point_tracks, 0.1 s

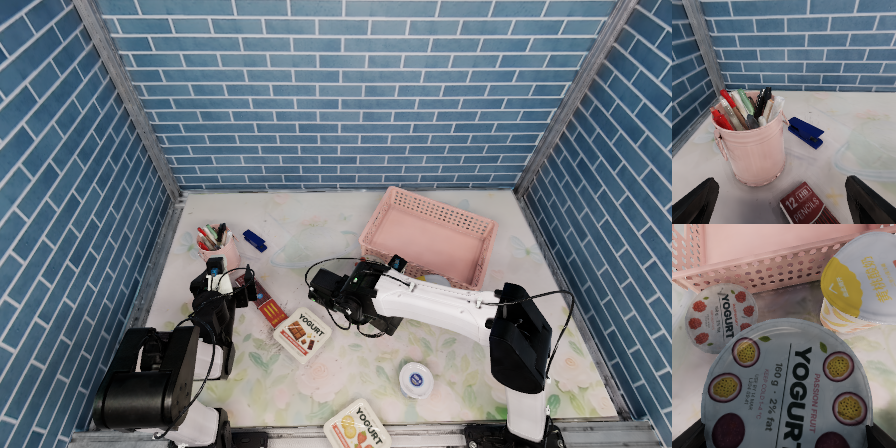R 99 180 825, 31 15 94, 79 50 -34, 86. L -264 115 878, -12 -64 76, 99 -6 10, 92. Camera 874, 1 -64 -77
0: (367.3, 305.9, 0.713)
1: (360.3, 289.2, 0.844)
2: (399.0, 316.0, 0.807)
10: (221.8, 311.9, 0.787)
11: (251.2, 269.5, 0.884)
12: (204.1, 273.1, 0.872)

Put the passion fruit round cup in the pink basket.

0: (386.5, 277.0, 0.665)
1: (381.2, 267.1, 0.794)
2: (417.4, 290.4, 0.758)
10: (221.8, 311.8, 0.787)
11: (251.2, 269.5, 0.884)
12: (204.1, 273.0, 0.872)
